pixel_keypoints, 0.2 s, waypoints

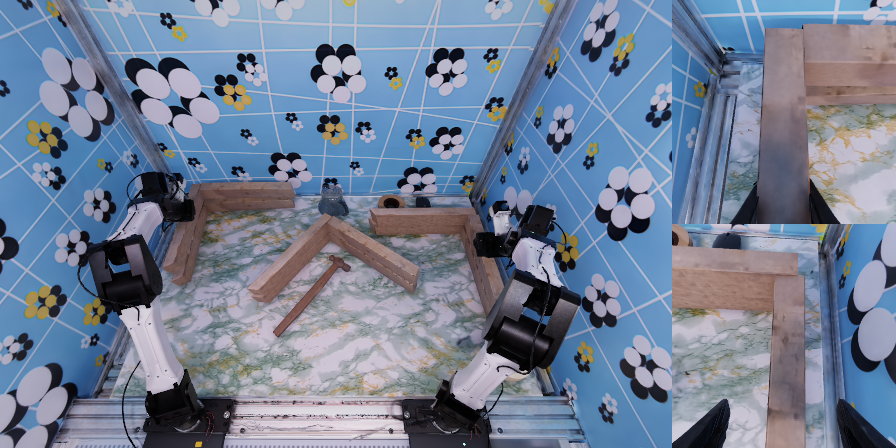R 447 53 902, 3 -1 100, 100 -5 -3, 74. L -492 -40 1033, -3 0 100, 100 -5 3, 30. Camera 882, -1 -64 -77

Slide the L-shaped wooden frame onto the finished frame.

R674533500638529500667526500 L334480505355481504349482504
